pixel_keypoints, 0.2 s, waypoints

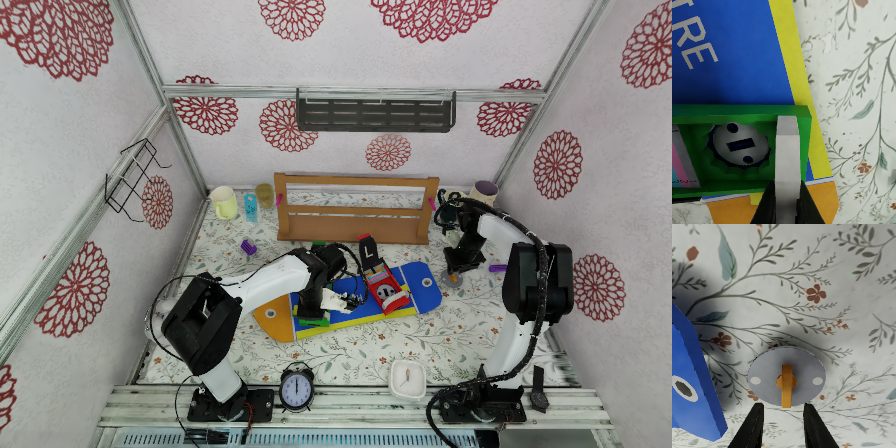R 369 143 947, -1 65 76, 98 -14 13, 29. L -61 244 843, 0 63 77, -6 77 -63, 13. Camera 876, 1 -64 -77

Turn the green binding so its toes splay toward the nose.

R632535500610571499627567501 L475604505477638510479628500
